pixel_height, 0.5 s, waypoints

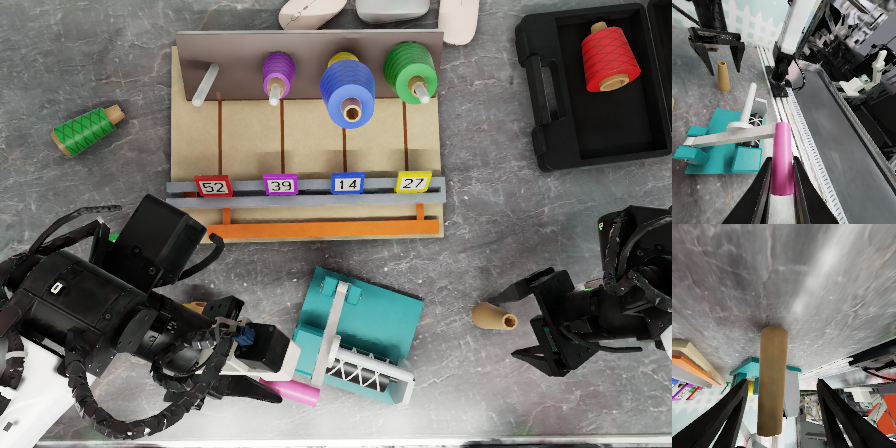R 250 647 -69, -46 87 -19, 37 -2 -93, 69. L -46 517 -111, 76 46 -47, -29 -40 -87, 19. Camera 719, 3 99 10, 100 -3 0

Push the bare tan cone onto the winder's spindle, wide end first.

R499320058504502501499 L274383203501500500493
